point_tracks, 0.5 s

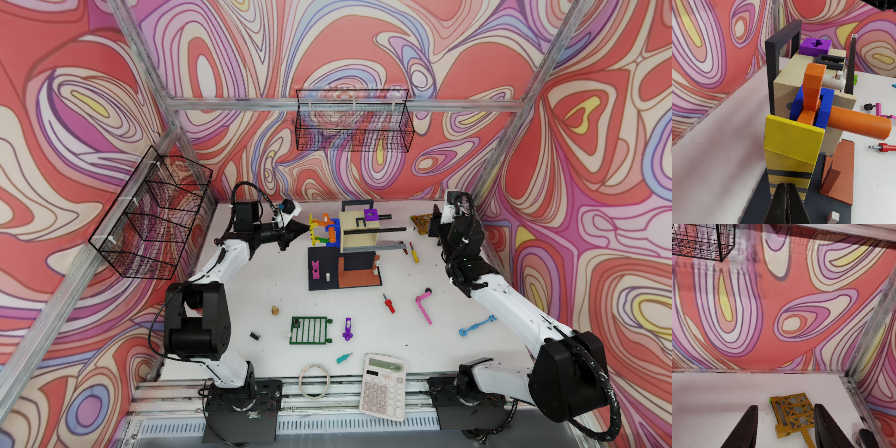R 313 -47 806, 9 -70 71, 99 -1 -13, 35. L -95 14 845, 87 -10 49, 41 70 -59, 0. Camera 890, 1 -64 -77
0: (451.5, 237.9, 0.721)
1: (433.0, 208.2, 0.810)
2: (452.6, 207.9, 0.803)
10: (266.6, 233.2, 0.787)
11: (306.4, 230.8, 0.839)
12: (304.1, 226.2, 0.851)

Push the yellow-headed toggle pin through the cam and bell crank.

0: (457.3, 241.0, 0.757)
1: (438.7, 218.0, 0.861)
2: (457.3, 219.3, 0.855)
10: (266.5, 233.1, 0.787)
11: (306.3, 230.8, 0.839)
12: (304.0, 226.2, 0.851)
